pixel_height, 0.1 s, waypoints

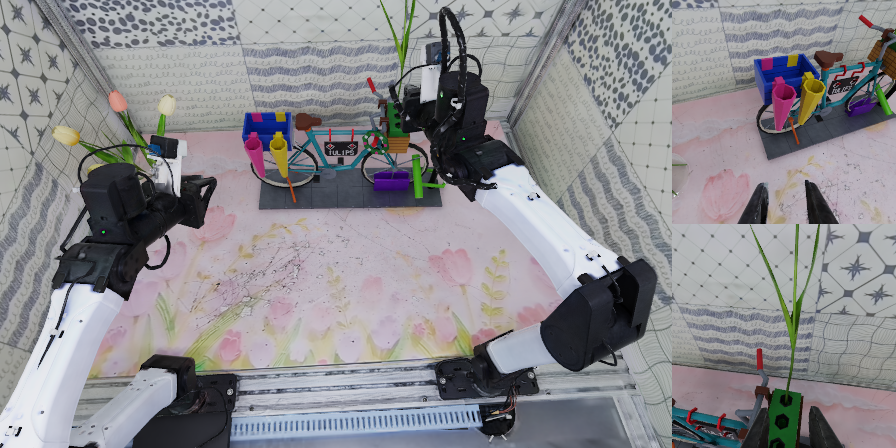R 146 488 584, -19 23 96, 98 1 19, 22. L -242 554 418, 33 42 85, 94 -9 -32, 22. Camera 858, -1 86 51, 100 1 0

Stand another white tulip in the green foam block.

R421119348492488501499 L195173292505490512510
